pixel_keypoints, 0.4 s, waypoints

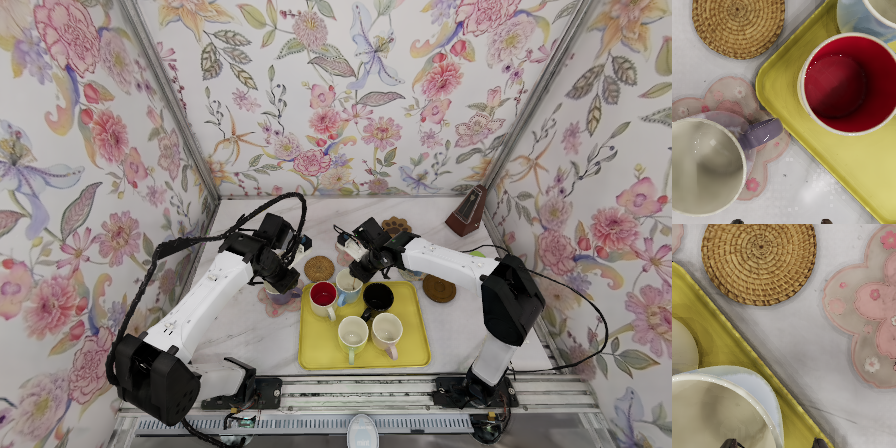R 64 142 866, -35 36 86, 65 -57 50, 31. L -126 154 764, 22 44 87, 74 50 -44, 31. Camera 860, 0 -66 -75

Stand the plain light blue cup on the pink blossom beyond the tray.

R535560534511583528523564532 L435564500461594498447575502
